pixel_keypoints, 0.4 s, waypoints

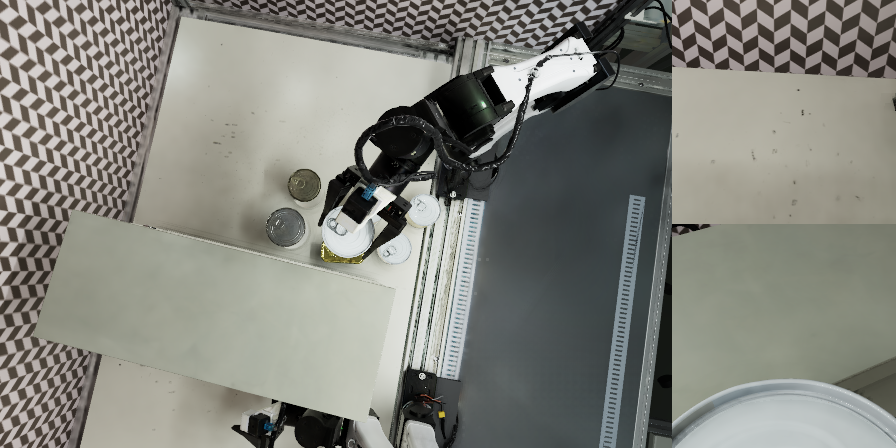R 16 15 635, -55 77 32, -79 -60 11, 74. L -195 369 888, -98 -8 18, 10 -99 10, 95. Camera 1038, -1 -10 -100

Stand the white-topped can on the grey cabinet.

R561414481526532476497498466 L462780500
